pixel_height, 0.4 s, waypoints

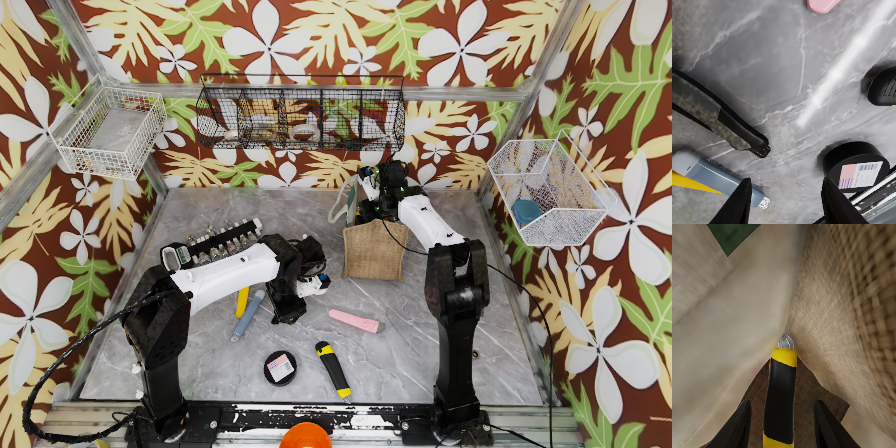R 99 748 654, -28 79 55, 88 -1 47, 42. L -120 803 358, -5 100 -7, 48 -3 -88, 48. Camera 886, 0 78 63, 100 0 0

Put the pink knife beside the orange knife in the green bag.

R370203173495511502499 L260312084506459498501
